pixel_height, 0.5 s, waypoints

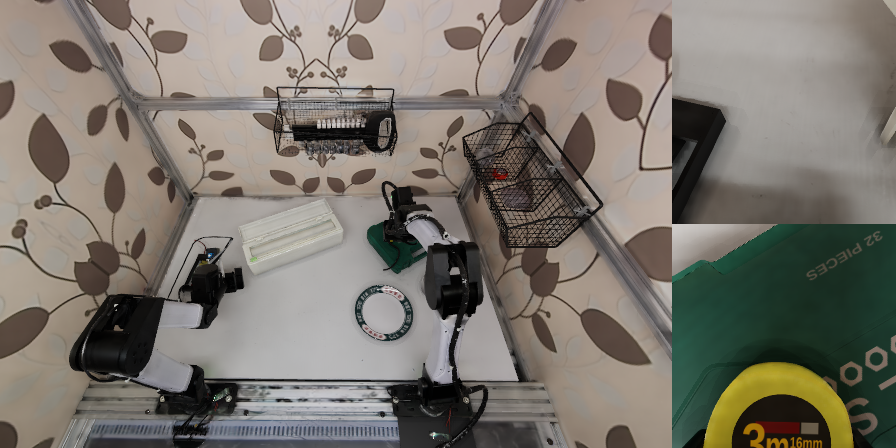R 196 807 590, 1 92 39, 100 -1 -1, 55. L -379 836 472, -13 55 82, 99 3 14, 93. Camera 881, -1 78 62, 100 1 0

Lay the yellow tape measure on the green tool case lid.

R394236067502499501459
